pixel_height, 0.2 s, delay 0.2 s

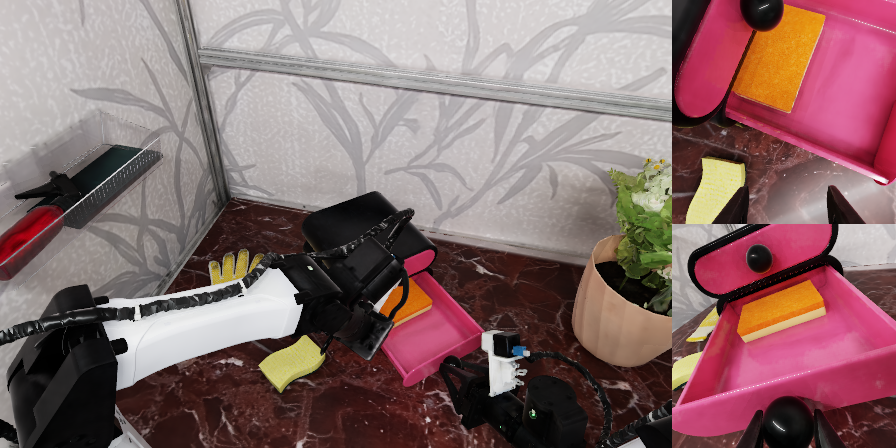R 196 671 392, -50 26 82, 85 33 41, 31. L 48 600 422, 28 85 45, 78 7 -62, 47. Camera 760, 0 66 75, 100 0 0

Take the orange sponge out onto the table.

R454369090500500500469 L395309159518458495482
